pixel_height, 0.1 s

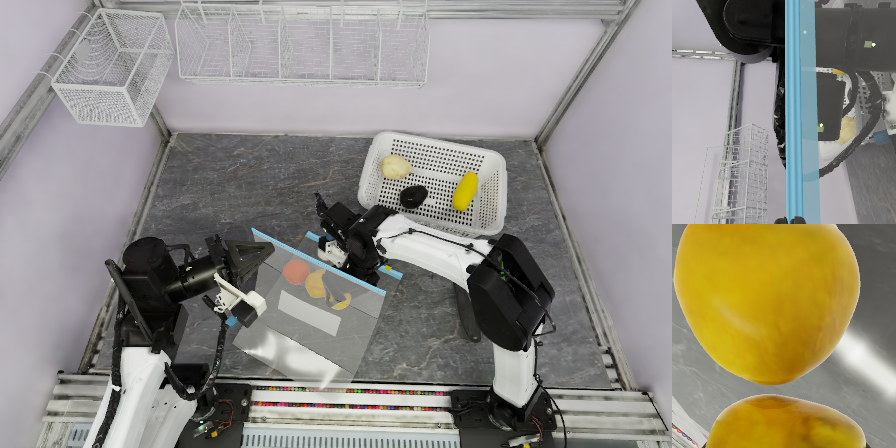R 10 782 295, -30 92 -24, 80 38 46, 56. L -124 579 308, 88 8 47, -4 99 -9, 3. Camera 845, 0 85 53, 100 0 0

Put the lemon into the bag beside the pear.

R334300068505498509494 L266249266500500500497
